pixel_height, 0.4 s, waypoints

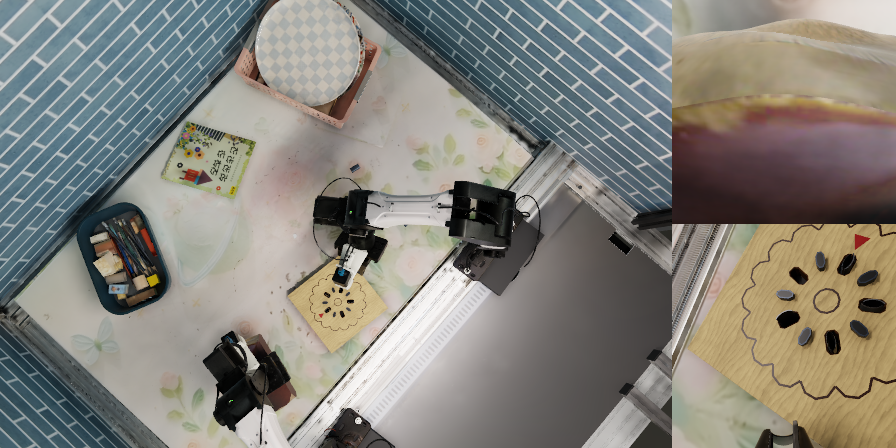R 49 1219 11, -1 76 -65, -90 27 33, 11. L -166 1185 -223, 1 100 -2, 84 0 54, 74. Camera 1283, 0 100 9, 100 0 0

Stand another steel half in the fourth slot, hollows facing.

R354279065474478535497 L262376098500500500460
